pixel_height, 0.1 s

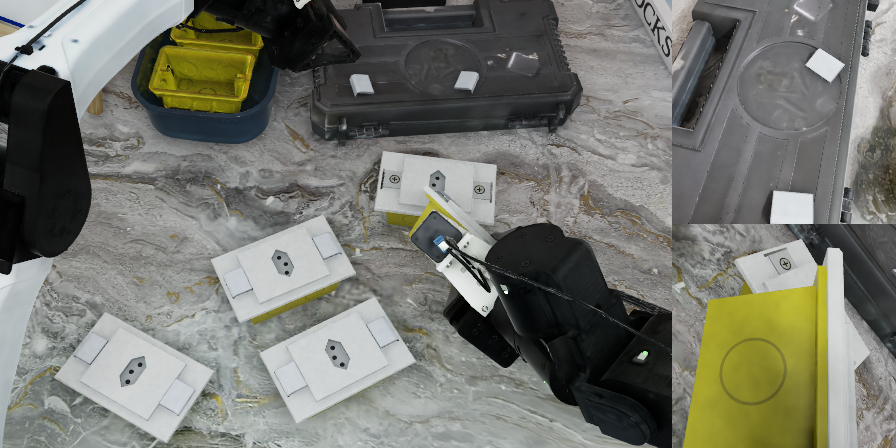R 141 646 365, -22 59 78, 64 -52 57, 52. L 11 610 621, 73 65 22, 29 0 -96, 39. Camera 746, 1 84 54, 100 -1 0

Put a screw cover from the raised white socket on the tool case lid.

R454235123527485493460 L342039136500500500501
